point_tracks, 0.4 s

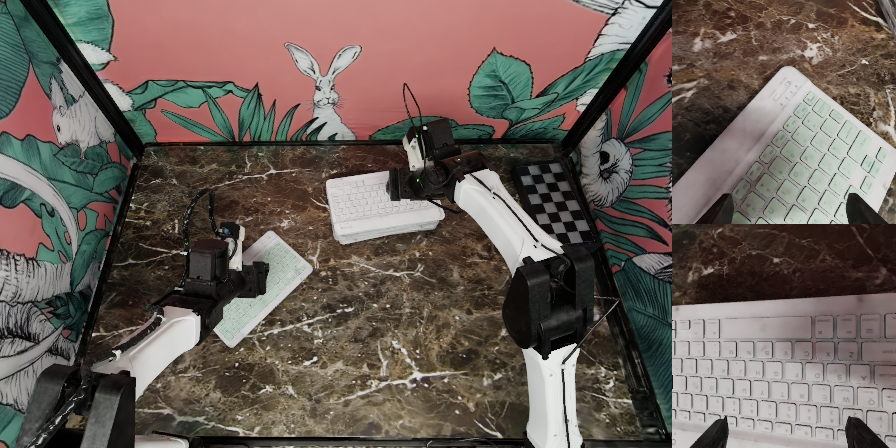R 149 -80 899, -28 3 96, 96 -3 28, 67. L -183 95 867, 23 -20 95, 97 -1 -24, 66. Camera 865, -2 -48 -88
0: (430.1, 180.5, 0.784)
1: (385.1, 188.1, 0.887)
2: (420.7, 187.7, 0.911)
10: (223.1, 287.8, 0.753)
11: (269.5, 268.5, 0.857)
12: (232.5, 267.9, 0.877)

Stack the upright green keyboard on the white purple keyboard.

0: (402.1, 188.2, 0.761)
1: (356.2, 195.3, 0.858)
2: (392.1, 190.9, 0.888)
10: (218.7, 301.6, 0.746)
11: (258.5, 276.8, 0.859)
12: (221.2, 286.8, 0.870)
